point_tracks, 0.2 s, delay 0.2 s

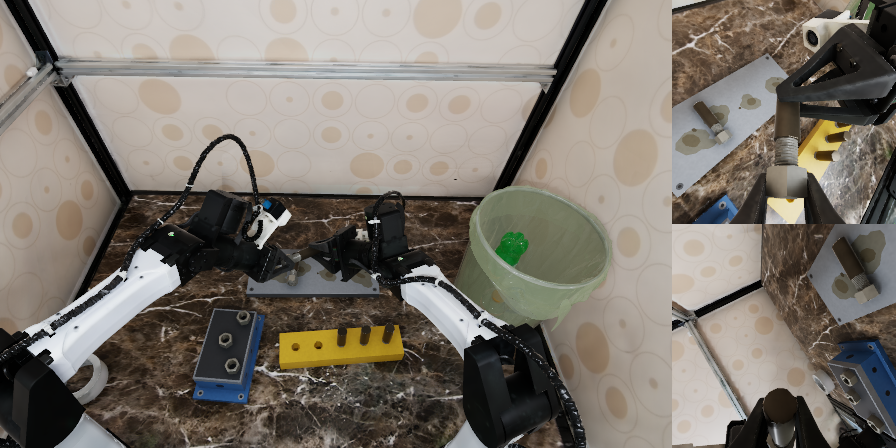R -42 55 826, -81 -4 58, 16 94 29, 21. L -105 78 781, 63 20 75, 68 31 -66, 26. Camera 881, 3 -65 -76
0: (364.5, 254.8, 0.756)
1: (314.8, 240.8, 0.820)
2: (318.2, 258.6, 0.832)
10: (235.0, 253.7, 0.692)
11: (290.9, 266.8, 0.766)
12: (277.5, 258.2, 0.796)

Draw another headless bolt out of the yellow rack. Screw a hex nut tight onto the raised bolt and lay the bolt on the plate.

0: (359.0, 248.4, 0.758)
1: (309.4, 245.4, 0.823)
2: (313.1, 258.9, 0.829)
10: (241.2, 262.7, 0.674)
11: (286.5, 270.6, 0.773)
12: (276.2, 258.6, 0.788)
